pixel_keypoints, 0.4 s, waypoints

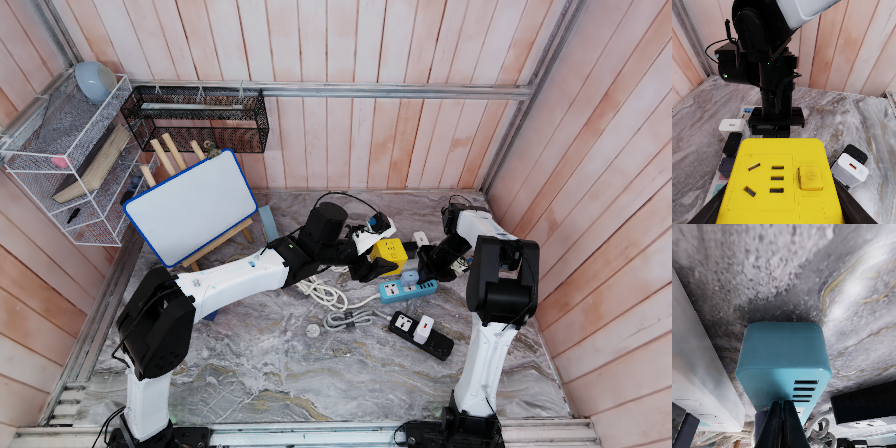R 229 151 952, -37 66 66, 24 75 -61, 0. L 113 68 787, 89 9 45, 24 75 -61, 59. Camera 872, 1 -64 -77

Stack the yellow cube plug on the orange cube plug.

R612541489584575492588588486 L454540474498588499497553486
